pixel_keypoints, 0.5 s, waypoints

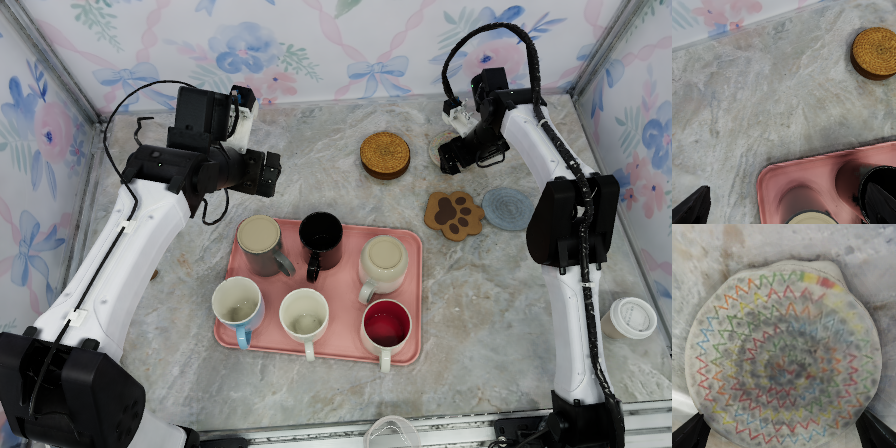R 281 -141 994, -10 25 96, 89 -41 19, 93. L -145 -100 741, 18 -17 97, 96 25 -13, 93. Camera 834, 0 -46 -89

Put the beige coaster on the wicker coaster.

R647371501601420500646389502 L382416500445422500382399500
